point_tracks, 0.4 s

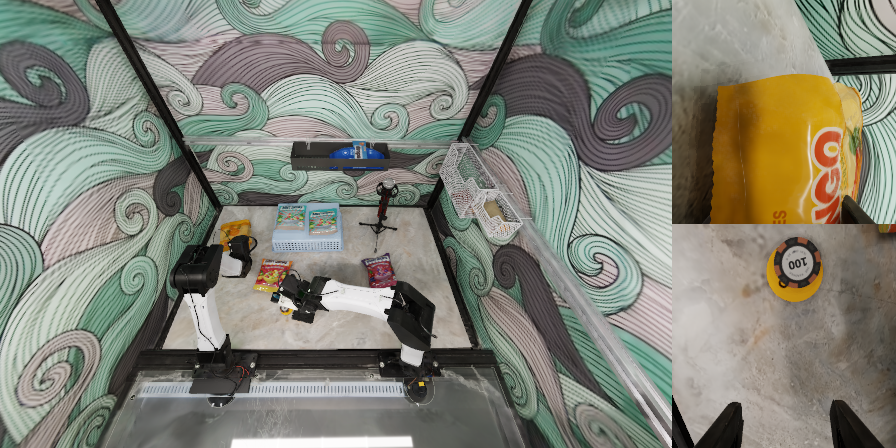R -118 300 790, -28 48 83, 19 -82 54, 49. L -458 97 1033, -53 -29 80, -12 -90 -41, 52. Camera 894, 1 -64 -77
0: (308.7, 302.6, 0.691)
1: (299.9, 319.5, 0.772)
2: (305.2, 299.3, 0.809)
10: (241.5, 255.7, 0.937)
11: (234.1, 238.2, 1.018)
12: (238.8, 251.7, 1.048)

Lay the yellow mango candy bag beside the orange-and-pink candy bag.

0: (308.7, 302.5, 0.691)
1: (300.0, 319.3, 0.772)
2: (305.2, 299.4, 0.809)
10: (240.5, 254.1, 0.929)
11: (235.2, 241.1, 1.021)
12: (237.0, 247.1, 1.032)
